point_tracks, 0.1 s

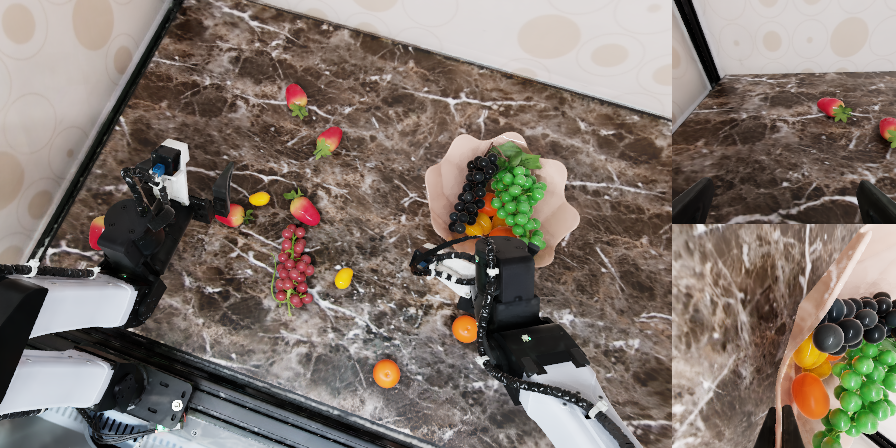R 234 57 683, 19 -35 92, 25 -89 -39, 4. L -221 -101 698, 25 -84 49, 96 28 -1, 94. Camera 748, 0 -28 -96
0: (494.4, 298.5, 0.573)
1: (480.6, 266.3, 0.687)
2: (486.4, 253.4, 0.678)
10: (166.9, 223.6, 0.640)
11: (233.3, 171.6, 0.697)
12: (166.3, 151.9, 0.699)

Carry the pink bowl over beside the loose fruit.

0: (470.9, 306.3, 0.559)
1: (461.1, 266.7, 0.670)
2: (465.6, 256.0, 0.661)
10: (166.9, 223.5, 0.640)
11: (233.3, 171.5, 0.697)
12: (166.2, 151.8, 0.699)
